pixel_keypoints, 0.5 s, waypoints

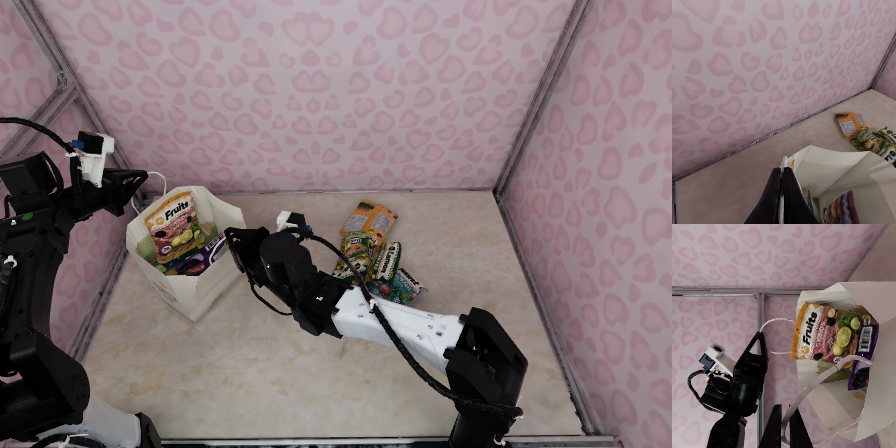R -196 19 707, -71 -47 52, 9 68 73, 6. L -395 -97 762, 53 -46 71, 84 38 -38, 4. Camera 880, -1 -64 -77

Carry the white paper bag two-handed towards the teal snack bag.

R453594403408519402411530400 L279449512346428488342421488
